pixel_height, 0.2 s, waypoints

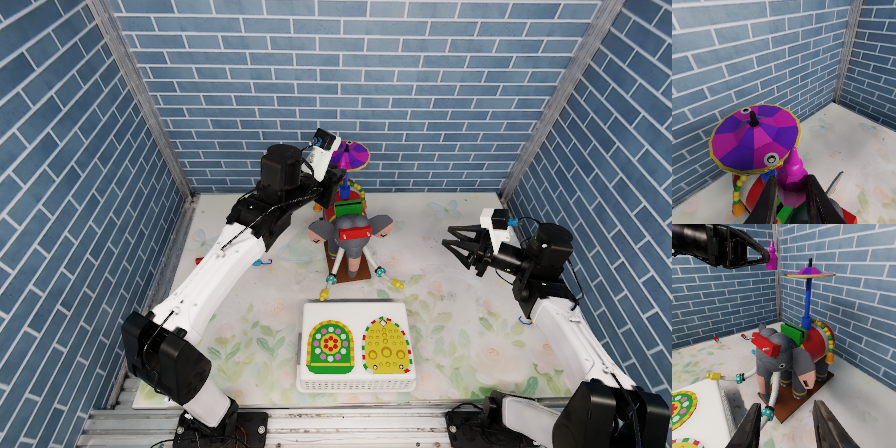R 265 582 450, -86 6 50, 50 1 86, 37. L 10 486 557, 60 24 76, 77 5 -63, 21. Camera 882, 1 77 64, 100 -1 0

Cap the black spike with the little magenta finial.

R451237301500500500501 L338141433502469494494
